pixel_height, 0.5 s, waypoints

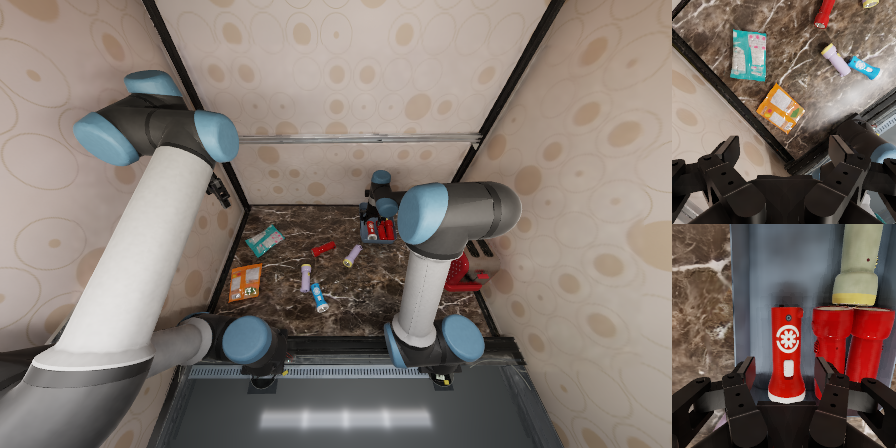R 186 804 678, 0 100 0, 100 0 -1, 56. L -343 416 444, 0 100 0, 77 0 -64, 85. Camera 884, 0 77 64, 100 0 0

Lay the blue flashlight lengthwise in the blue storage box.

R344242079500482500499 L218198468
